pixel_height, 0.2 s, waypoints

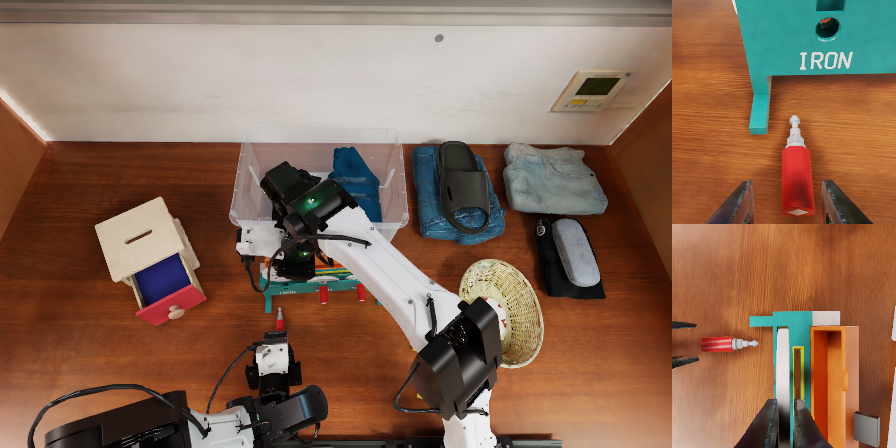R -98 643 256, -39 92 -2, -7 0 100, 6. L -117 784 151, -9 41 91, 100 2 9, 32. Camera 820, 1 88 47, 100 -1 0

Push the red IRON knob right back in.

R281266177499500501494 L277338022499501503499
